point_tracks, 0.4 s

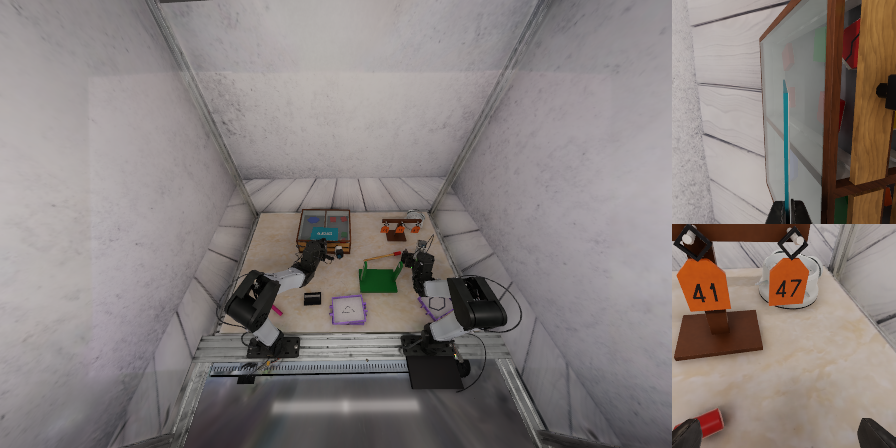R 397 143 939, 25 -44 86, 97 13 -22, 88. L -59 81 914, 25 -49 83, -2 86 51, 3. Camera 902, 0 -65 -76
0: (418.3, 267.9, 0.836)
1: (404.0, 250.8, 0.951)
2: (426.9, 254.4, 0.928)
10: (315.2, 256.4, 0.814)
11: (323.8, 242.5, 0.920)
12: (323.7, 238.8, 0.908)

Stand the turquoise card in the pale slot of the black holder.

10: (314.0, 253.6, 0.773)
11: (323.1, 240.5, 0.881)
12: (323.1, 236.9, 0.872)
